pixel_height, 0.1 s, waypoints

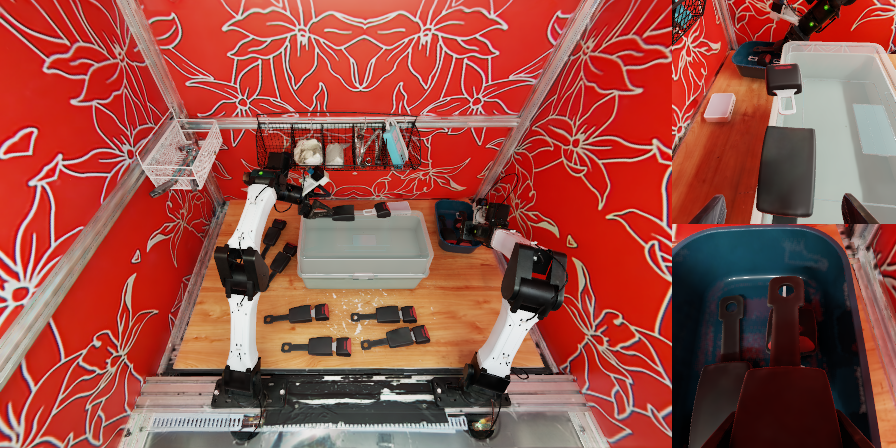R 503 801 650, 8 72 69, 99 1 -13, 50. L -27 604 598, 90 43 10, 10 3 -99, 69. Camera 887, 0 76 65, 100 0 0

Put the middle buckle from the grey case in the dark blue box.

R468225092509500498457 L328203282500501501501
